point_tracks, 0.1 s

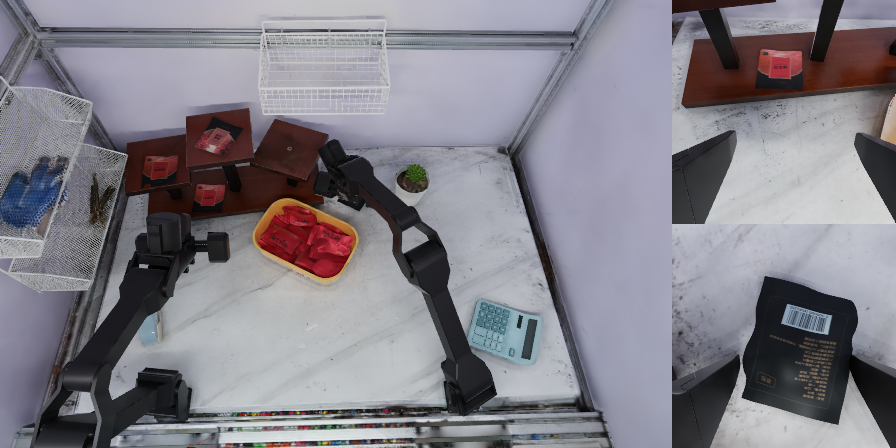R 44 -78 1134, 10 8 99, 96 25 -11, 76. L -321 28 937, -3 -33 94, 100 -1 3, 82. Camera 967, 2 -49 -87
0: (349.2, 187.9, 1.015)
1: (335.2, 191.2, 1.140)
2: (369.1, 199.5, 1.129)
10: (176.0, 257.8, 0.824)
11: (216.6, 236.2, 0.939)
12: (170.9, 236.5, 0.936)

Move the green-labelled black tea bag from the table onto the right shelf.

0: (350.5, 187.5, 1.006)
1: (336.2, 190.7, 1.130)
2: (369.6, 198.0, 1.120)
10: (175.9, 257.8, 0.824)
11: (217.0, 236.2, 0.939)
12: (170.5, 236.5, 0.936)
